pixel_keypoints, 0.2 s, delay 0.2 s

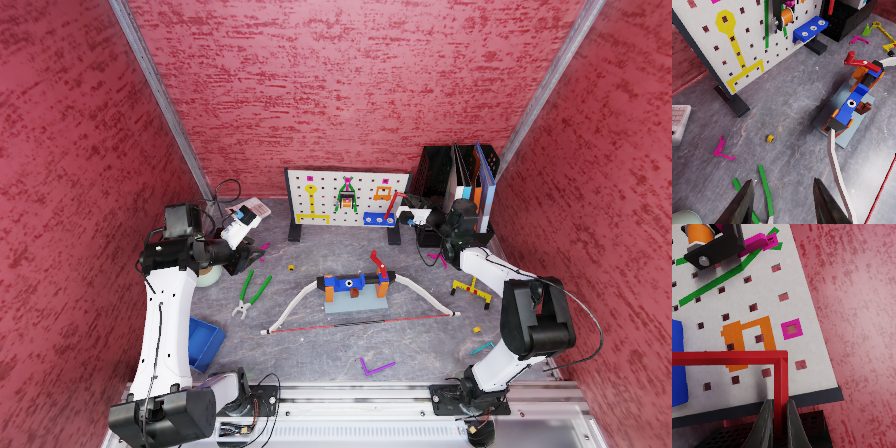R 227 -80 863, -56 -60 57, 24 -77 -59, 9. L -203 60 702, 53 -1 85, 71 56 -43, 44. Camera 879, 2 -63 -77

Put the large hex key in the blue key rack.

R604494524573461508575454510 L377543500426546502413526498
